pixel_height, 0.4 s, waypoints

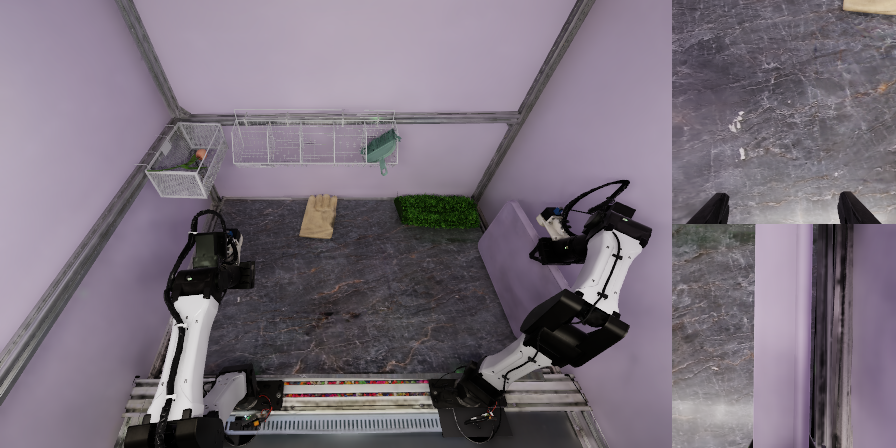R 564 652 423, -8 91 41, 100 8 3, 14. L -259 674 380, 1 83 56, 100 0 -1, 60. Camera 888, 0 77 64, 100 0 0

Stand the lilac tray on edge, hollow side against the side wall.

R538255241501500496515 L241273214500500500501
